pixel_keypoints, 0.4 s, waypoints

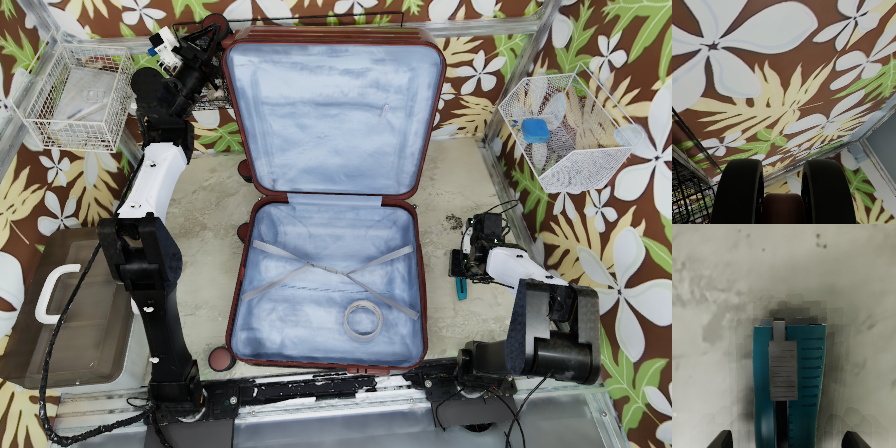R 330 116 940, 6 22 97, 99 11 -9, 48. L -236 -377 732, 54 -84 8, -3 -12 -99, 46. Camera 888, -2 -53 -85

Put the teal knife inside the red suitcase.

R638565509613573507636576507 L351295500382218530386229471
